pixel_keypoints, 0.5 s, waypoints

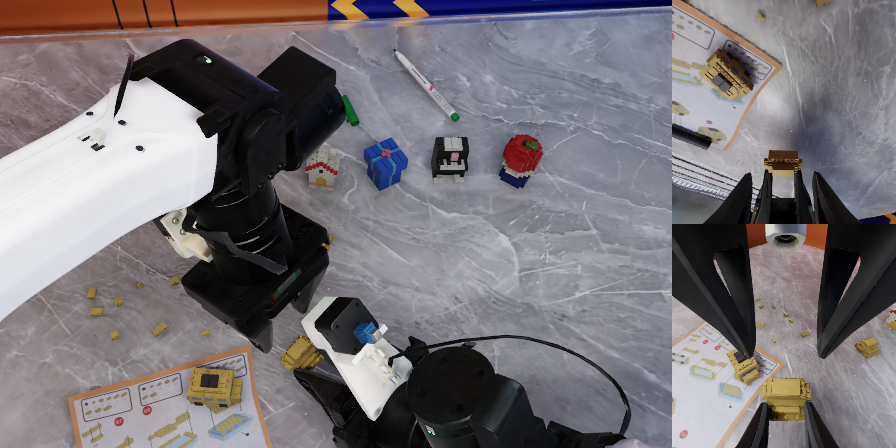R -14 123 655, -71 -26 65, 63 -64 43, 26. L -49 80 642, 15 65 75, 64 -64 43, 44. Camera 703, 2 -54 -84

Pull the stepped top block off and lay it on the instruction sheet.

R593806499476726508491701491 L427543521481639516433711520
